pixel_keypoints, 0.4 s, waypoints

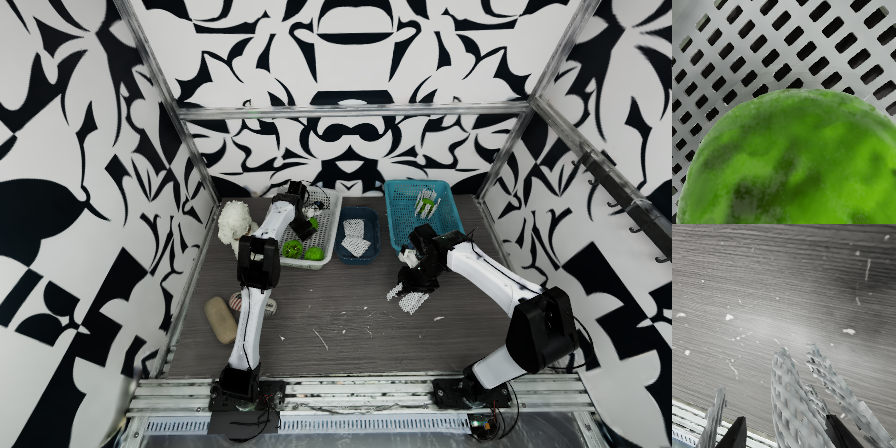R 209 203 850, -30 64 71, 94 9 33, 47. L -135 19 1113, 6 35 93, 65 69 -31, 86. Camera 907, 0 -63 -78

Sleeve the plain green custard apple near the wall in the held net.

R590570500559601498580601502 L459486488475520489457487491
